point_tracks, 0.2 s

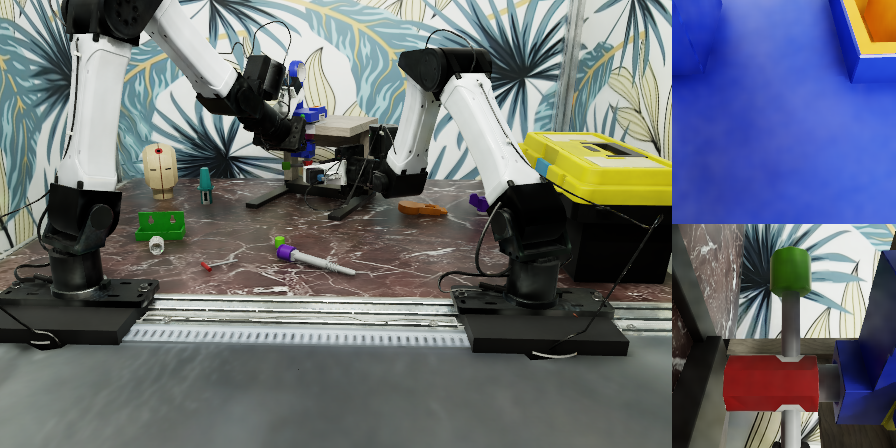R -25 -130 1188, -70 -20 68, -1 -96 -29, 7. L -81 -164 1129, 37 19 91, 91 14 -40, 26. Camera 354, 0 -95 -32
0: (365.0, 172.0, 1.106)
1: (324.6, 171.0, 1.192)
2: (324.4, 158.8, 1.184)
10: (269.5, 125.0, 1.020)
11: (306.8, 146.5, 1.120)
12: (287.5, 144.6, 1.138)

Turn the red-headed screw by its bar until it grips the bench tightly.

0: (367.2, 172.4, 1.115)
1: (323.7, 170.1, 1.192)
2: (323.6, 160.6, 1.186)
10: (269.4, 124.9, 1.020)
11: (301.2, 145.9, 1.125)
12: (292.8, 145.1, 1.133)
